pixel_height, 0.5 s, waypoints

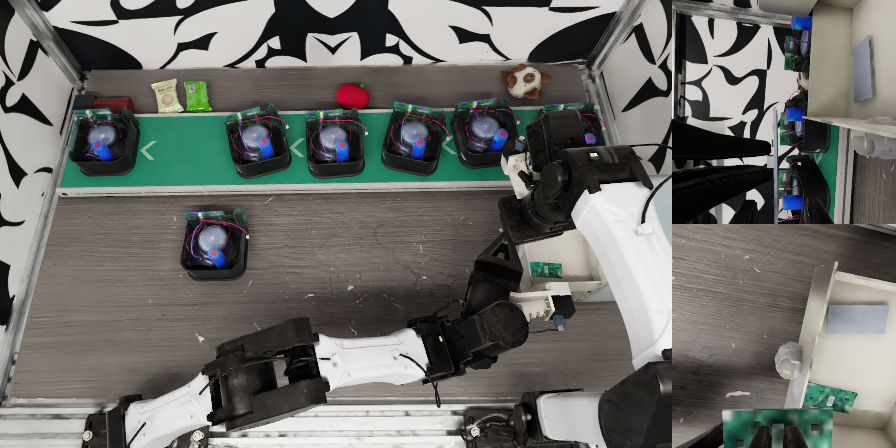R 271 715 309, 4 99 17, 98 -7 20, 5. L 246 732 287, 40 13 91, 6 98 -16, 24. Camera 881, -2 91 41, 100 2 0

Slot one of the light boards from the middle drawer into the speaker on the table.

R522227167500500500495 L505244152500501500476
